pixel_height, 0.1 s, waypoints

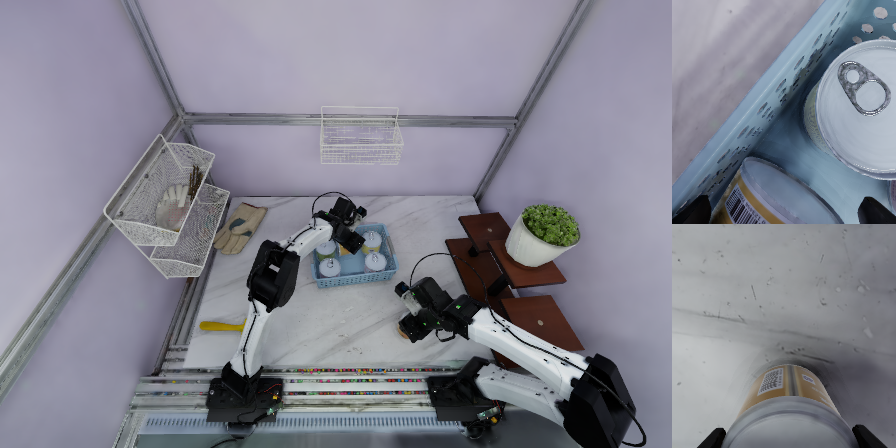R 236 824 299, -20 94 27, 79 -1 61, 66. L 64 823 600, 36 86 36, 71 0 -70, 82. Camera 892, 1 77 63, 100 -1 0

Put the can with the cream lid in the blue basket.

R413317095499501499488 L350241068497499501499
